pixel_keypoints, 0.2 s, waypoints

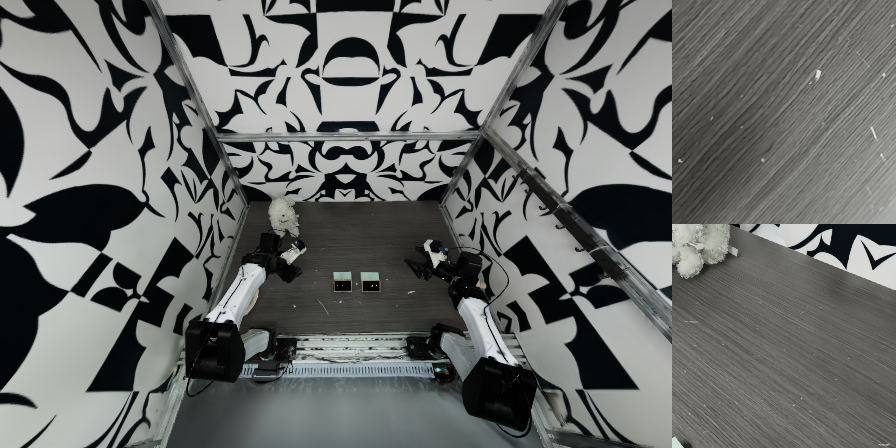R 292 119 791, -68 -38 62, 71 -54 45, 72. L -169 178 845, 35 27 90, 71 55 -44, 62. Camera 893, 1 -62 -78

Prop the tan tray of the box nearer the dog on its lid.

done
